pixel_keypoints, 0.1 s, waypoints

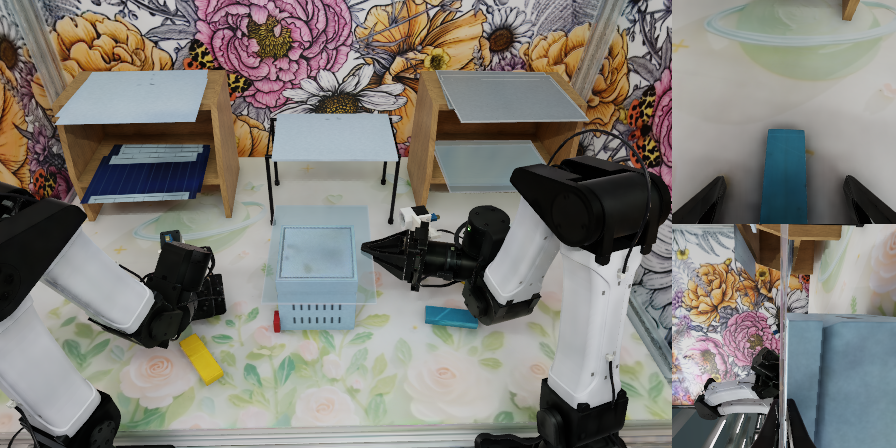R 55 41 761, -98 -14 15, -1 75 66, 3. L -267 125 835, -19 -1 98, 97 -14 18, 89. Camera 664, 2 -75 -66

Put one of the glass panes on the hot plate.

R609554502536517485534557518 L342623500372600496332609504
